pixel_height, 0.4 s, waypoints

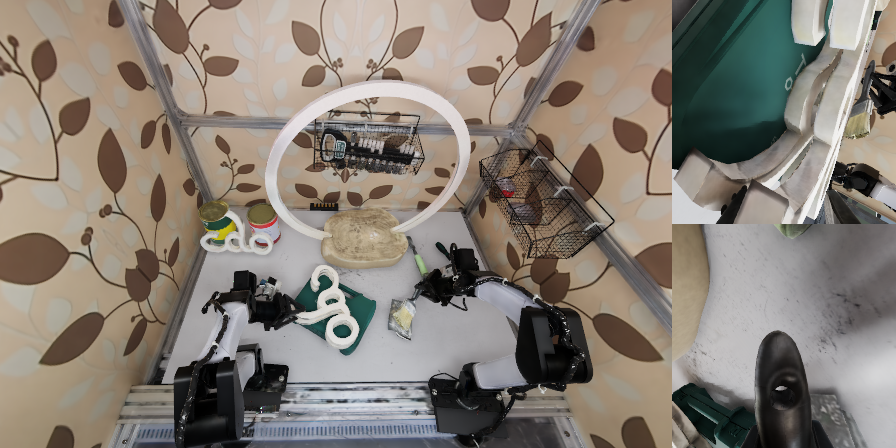R 321 835 447, -47 82 33, 57 57 -59, 25. L -81 805 345, 80 56 22, 51 -83 23, 41. Camera 909, 3 75 66, 100 -4 0

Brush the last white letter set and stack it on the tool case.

R421289074500500500490 L290316109497509529514
